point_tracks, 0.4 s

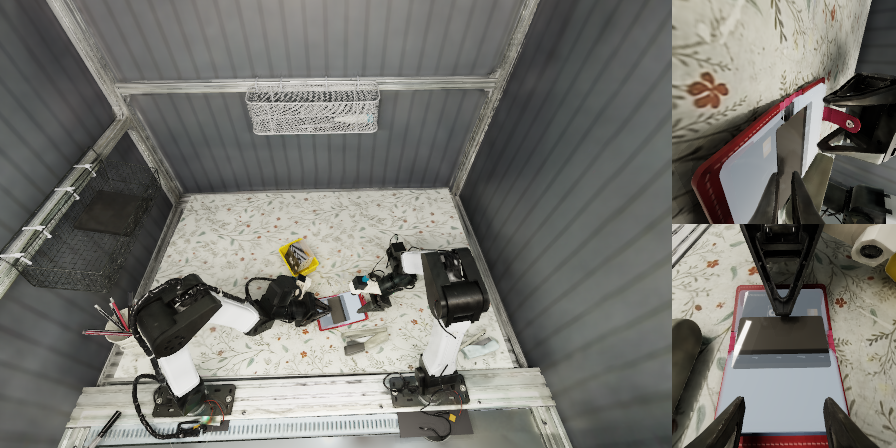R 70 241 911, -77 53 37, -23 -76 61, 54. L -28 264 898, 83 17 53, 50 -65 -58, 10. Camera 886, -1 -63 -78
0: (390.6, 284.1, 0.867)
1: (361.7, 312.8, 0.888)
2: (355.2, 290.8, 0.933)
10: (291.0, 309.5, 0.835)
11: (329.1, 307.6, 0.889)
12: (324.4, 312.3, 0.907)

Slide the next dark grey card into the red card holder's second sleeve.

0: (390.6, 285.3, 0.869)
1: (362.9, 314.5, 0.893)
2: (356.2, 292.5, 0.939)
10: (293.1, 309.1, 0.833)
11: (331.0, 307.5, 0.888)
12: (326.0, 312.3, 0.906)
